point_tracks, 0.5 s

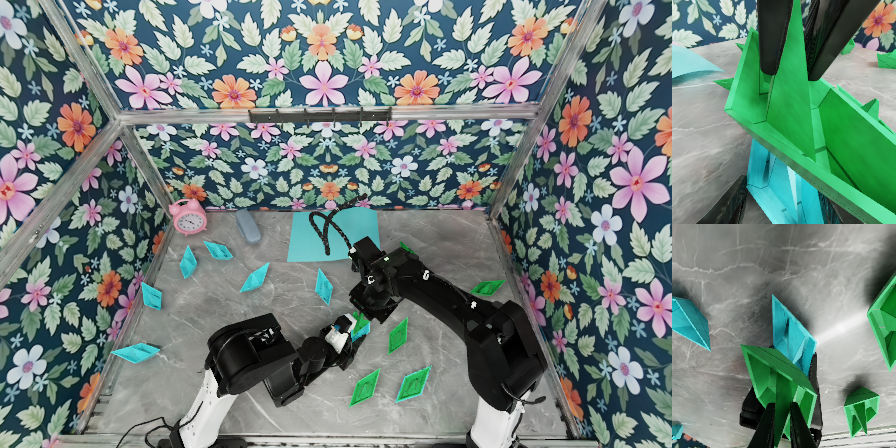R 70 225 849, -21 60 77, 73 62 -28, 10. L 53 289 907, 71 -33 62, 69 54 -49, 49. Camera 910, -3 -65 -76
0: (378.3, 292.4, 0.757)
1: (359.3, 309.5, 0.854)
2: (368.3, 317.8, 0.845)
10: (322.9, 357.7, 0.833)
11: (365.0, 340.9, 0.890)
12: (346.6, 323.1, 0.924)

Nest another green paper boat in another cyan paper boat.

0: (377.2, 293.5, 0.761)
1: (359.2, 309.9, 0.859)
2: (367.5, 317.9, 0.851)
10: (322.7, 358.2, 0.833)
11: (364.4, 341.2, 0.892)
12: (346.5, 323.8, 0.925)
